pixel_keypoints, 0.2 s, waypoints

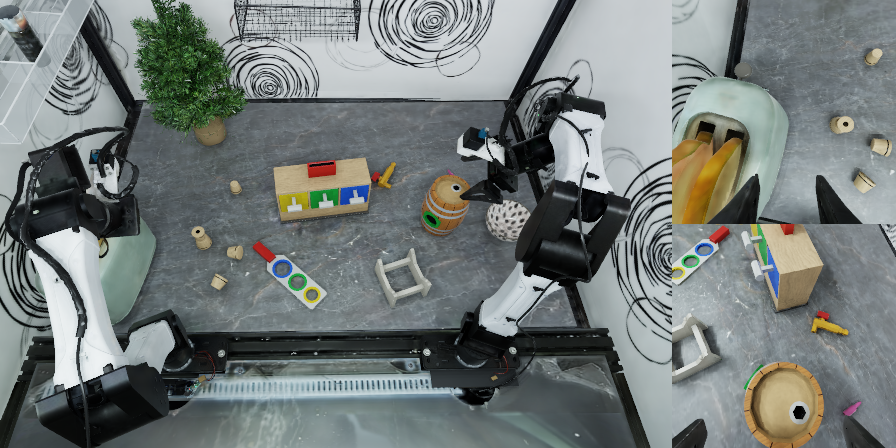R 274 -98 846, -64 24 73, 18 -88 44, 94. L -400 -15 757, -18 3 98, 98 -9 18, 39. Camera 881, 1 -51 -86

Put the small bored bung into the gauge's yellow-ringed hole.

R667385460612450482618384471 L262483500304486500270490500
